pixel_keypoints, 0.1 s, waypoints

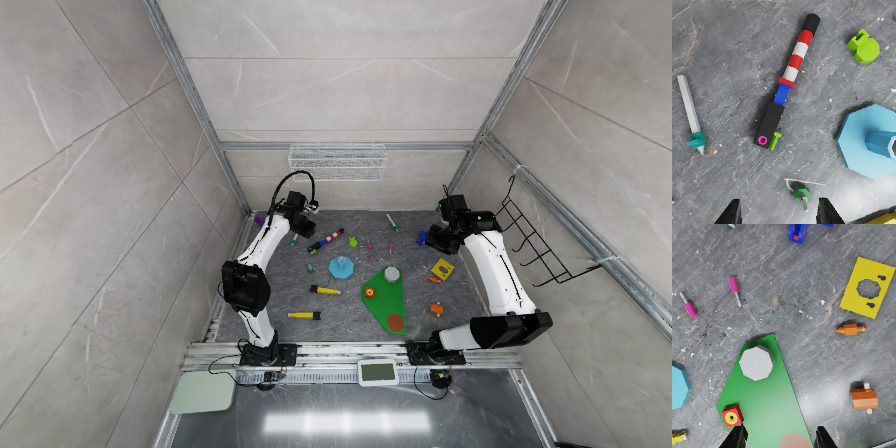R 354 76 749, 3 33 94, 88 43 -18, 40. L -117 29 884, 23 26 94, 86 39 -32, 41. Camera 910, 0 -65 -76

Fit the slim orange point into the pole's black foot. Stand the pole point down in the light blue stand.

R611522532591530526604541523 L469498565484512556475505553
